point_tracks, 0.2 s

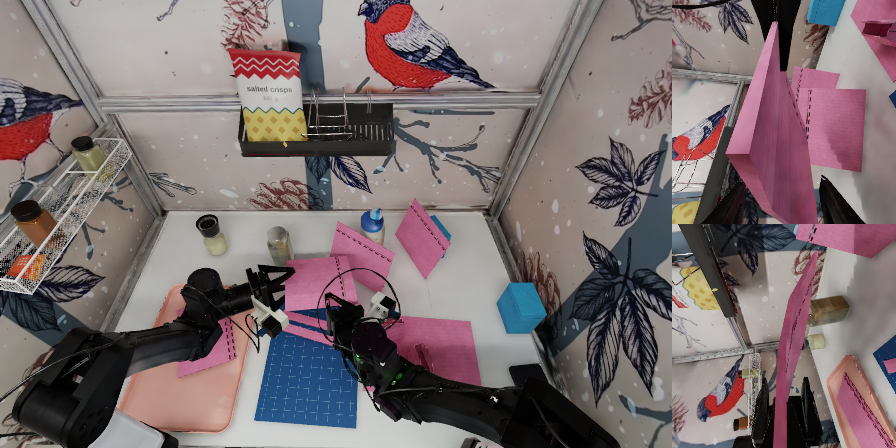R -14 161 747, -45 -57 69, 0 77 64, 2. L -104 129 791, 90 -29 32, 1 76 65, 55. Camera 875, -2 -67 -74
0: (357.3, 343.5, 0.665)
1: (329.6, 295.3, 0.740)
2: (329.7, 301.8, 0.755)
10: (238.1, 299.4, 0.753)
11: (292.0, 291.0, 0.815)
12: (288.8, 269.7, 0.767)

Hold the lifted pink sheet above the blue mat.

0: (357.5, 343.5, 0.665)
1: (329.7, 295.7, 0.741)
2: (329.8, 301.5, 0.753)
10: (243.2, 298.4, 0.760)
11: (296.1, 290.2, 0.823)
12: (293.1, 268.3, 0.776)
